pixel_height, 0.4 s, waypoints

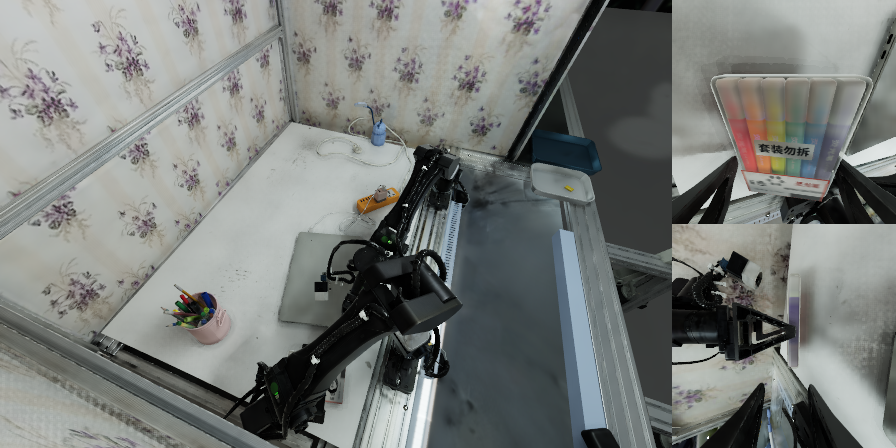R 21 686 235, -40 44 -80, 5 88 46, 45. L -46 726 150, 7 94 33, 12 -34 93, 94. Camera 770, 0 77 64, 100 0 0

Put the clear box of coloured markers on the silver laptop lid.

R346336074502501497499 L315380027503503502501
